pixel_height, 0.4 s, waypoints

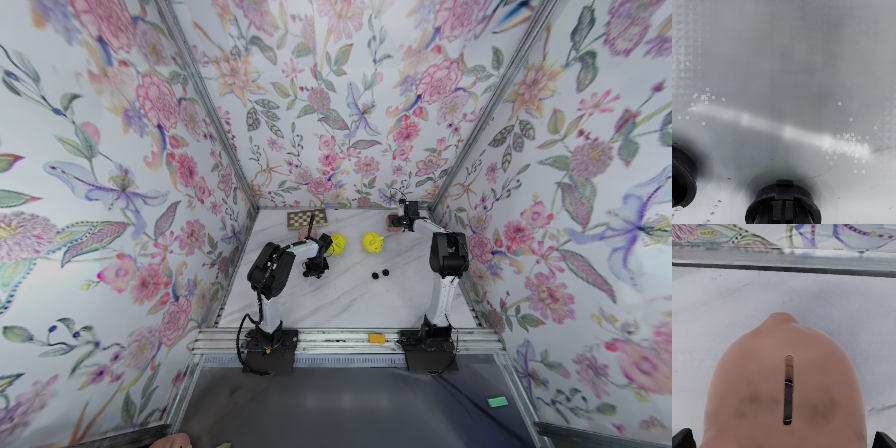R 346 793 703, -2 72 69, 100 0 3, 92. L -88 868 414, -1 100 -2, 95 2 30, 11. Camera 885, 0 76 65, 100 0 0

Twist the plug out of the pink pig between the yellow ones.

R398220101501500500501 L319273026504500498497
